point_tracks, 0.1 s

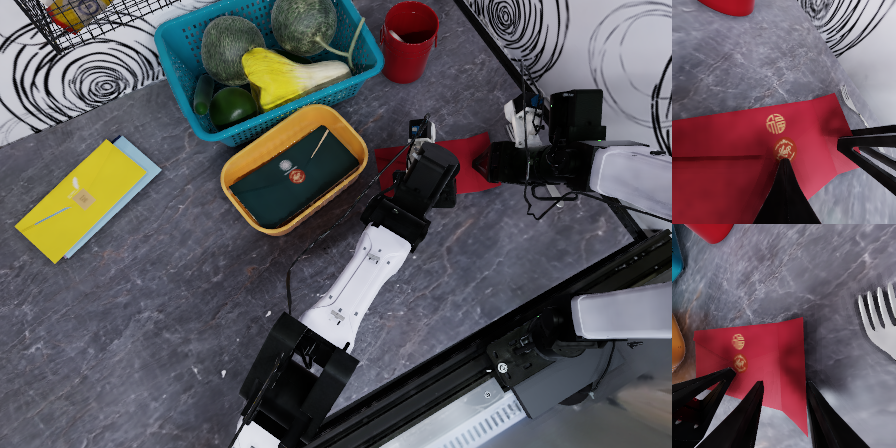R 276 -107 781, -37 -12 92, 93 5 38, 43. L 183 -93 789, 43 -41 81, 89 3 -45, 0. Camera 743, 0 -30 -96
0: (541.3, 164.2, 0.670)
1: (473.8, 163.0, 0.769)
2: (501.5, 166.7, 0.793)
10: (417.8, 196.8, 0.692)
11: (441.2, 173.4, 0.784)
12: (430.3, 173.6, 0.794)

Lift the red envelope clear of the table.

0: (540.3, 161.9, 0.655)
1: (470.9, 155.2, 0.750)
2: (497.4, 162.0, 0.776)
10: (412.7, 203.7, 0.710)
11: (433.8, 184.3, 0.807)
12: (423.2, 184.6, 0.816)
